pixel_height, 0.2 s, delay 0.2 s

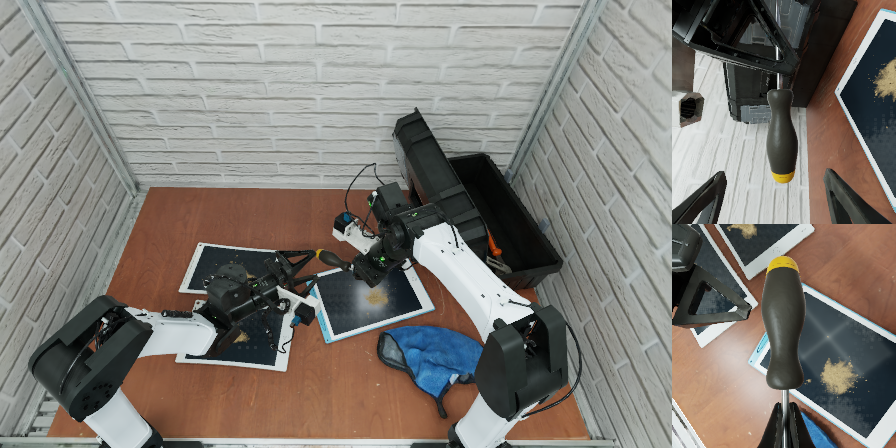R 53 702 442, -42 89 16, 62 16 77, 5. L -48 706 459, 82 6 57, 5 98 -18, 72. Camera 885, 1 77 63, 100 -1 0

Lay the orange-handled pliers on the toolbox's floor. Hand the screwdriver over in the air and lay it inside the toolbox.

R367260219506507502495 L300274174477490507518
